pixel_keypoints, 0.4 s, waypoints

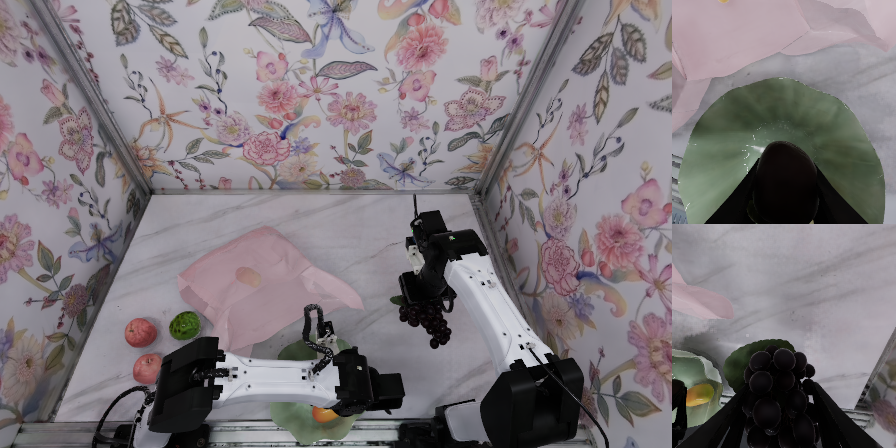R 188 165 794, -2 52 85, 98 -15 11, 60. L -25 324 775, -22 18 96, 96 -11 24, 43. Camera 884, 1 -64 -77

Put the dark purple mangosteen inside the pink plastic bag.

R597579500568615500598607499 L480714466479699468454691469
